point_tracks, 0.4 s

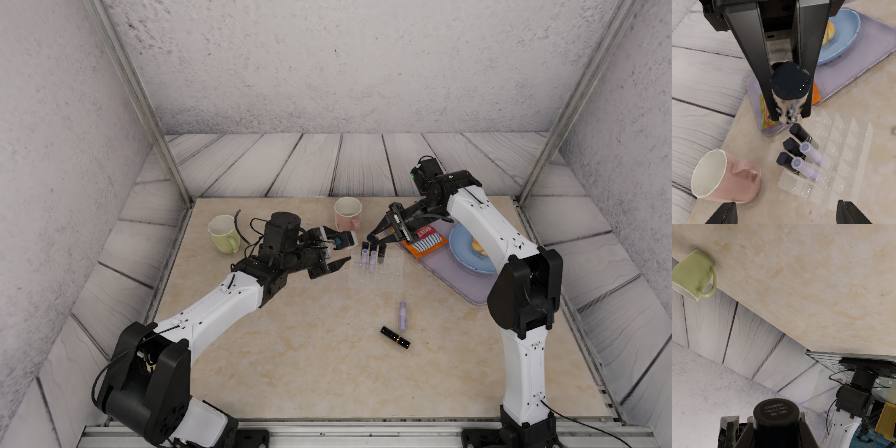R 95 35 850, -80 46 39, 42 89 -19, 19. L 13 53 819, 75 -13 65, 31 94 -16, 50. Camera 887, 0 -66 -75
0: (420.3, 215.0, 0.803)
1: (372.0, 231.3, 0.854)
2: (379.3, 246.0, 0.846)
10: (298.8, 257.4, 0.741)
11: (346.2, 261.8, 0.813)
12: (336.8, 232.9, 0.824)

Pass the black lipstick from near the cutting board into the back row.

0: (417.7, 214.6, 0.809)
1: (370.9, 234.2, 0.854)
2: (374.6, 241.7, 0.851)
10: (298.8, 257.4, 0.741)
11: (346.3, 262.0, 0.813)
12: (336.8, 232.8, 0.824)
